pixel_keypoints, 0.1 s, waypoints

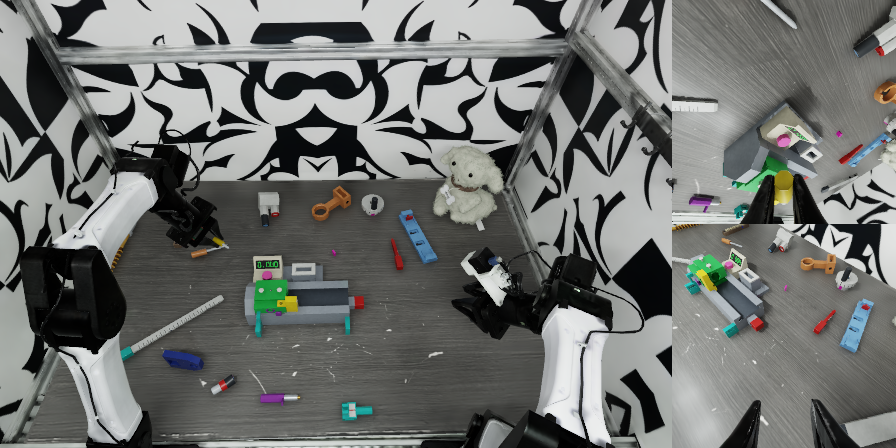R 241 137 754, -59 -4 81, 68 -58 46, 36. L -266 35 887, 36 49 79, 54 -81 25, 11. Camera 861, 0 -64 -77

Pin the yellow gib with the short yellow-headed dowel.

R688628500620621501634596499 L340482452386509457381519466
